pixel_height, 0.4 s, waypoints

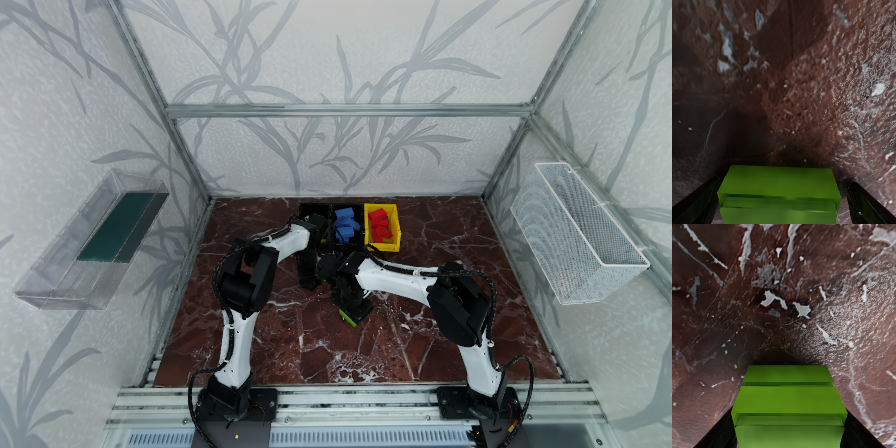R 42 841 354, 0 100 -1, 71 -1 -70, 63. L -89 868 490, 0 100 0, 19 0 -98, 87. Camera 884, 0 77 64, 100 0 0

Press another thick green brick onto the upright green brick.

R355319011494500491459 L310276017500500500501
